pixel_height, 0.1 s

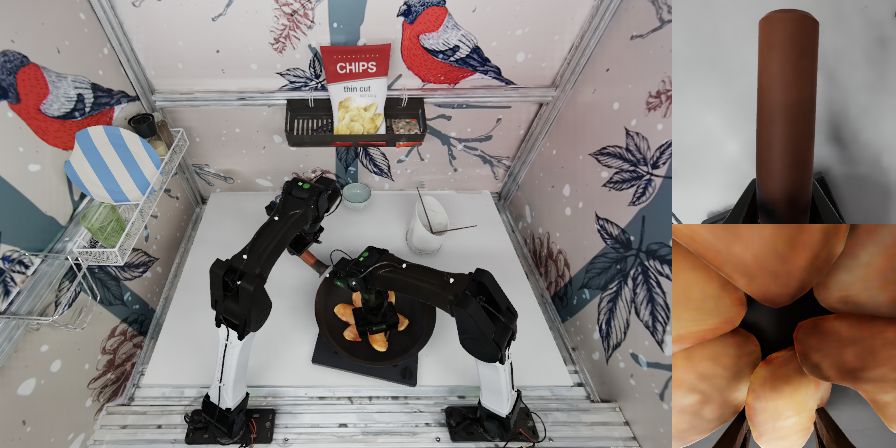R 96 802 295, 11 94 -33, 98 -5 18, 41. L -114 702 508, -29 94 19, 60 2 80, 31. Camera 884, -1 77 64, 100 1 0

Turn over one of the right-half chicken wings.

R377338084500501500487 L296247183501499501493
